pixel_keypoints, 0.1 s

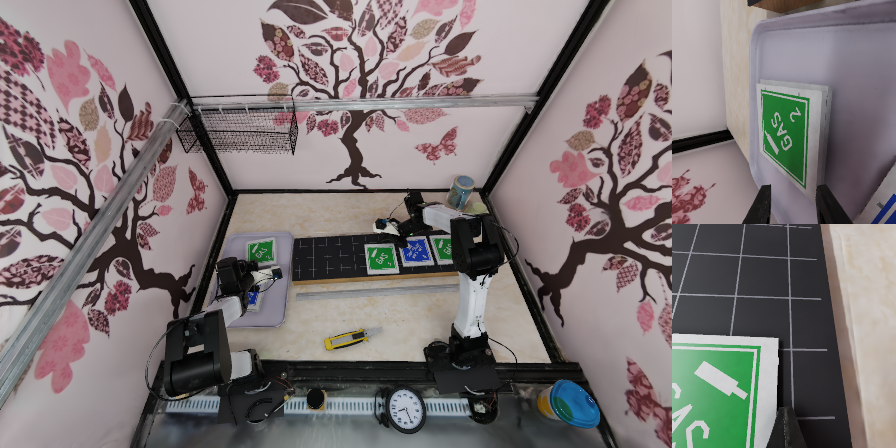R 169 65 1014, -70 43 57, -5 -83 55, 0. L -283 148 954, 6 -29 95, 12 95 28, 31. Camera 902, -3 -61 -79

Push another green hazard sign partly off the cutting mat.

R572518483545542482544536483 L408580453424565460420541454
